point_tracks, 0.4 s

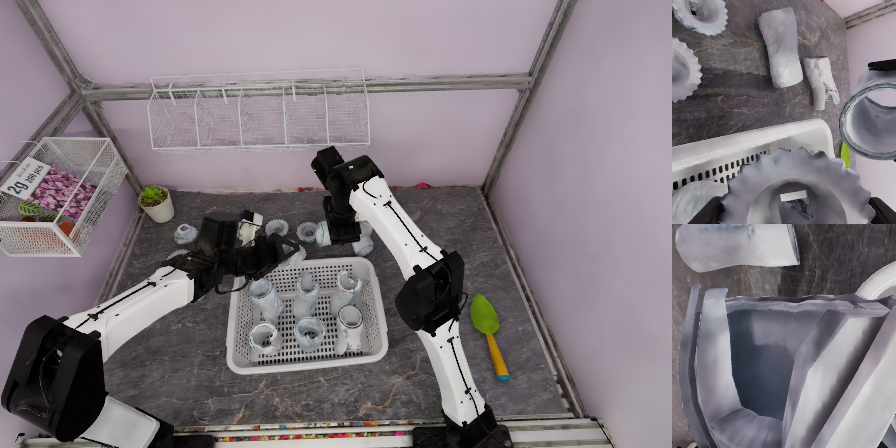R 6 17 869, -10 42 90, 20 89 -40, 61. L -117 73 837, 70 -3 71, 62 -47 -63, 69. Camera 876, -1 -64 -77
0: (344.1, 207.9, 0.761)
1: (335.0, 216.2, 0.885)
2: (341.8, 246.3, 0.853)
10: (239.3, 260.5, 0.751)
11: (296.0, 247.1, 0.809)
12: (275.6, 262.8, 0.865)

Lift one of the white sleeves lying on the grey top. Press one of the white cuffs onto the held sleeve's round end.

0: (344.4, 208.2, 0.760)
1: (337.7, 223.7, 0.877)
2: (341.1, 238.6, 0.861)
10: (240.0, 266.6, 0.746)
11: (292.2, 241.1, 0.788)
12: (287.2, 249.9, 0.827)
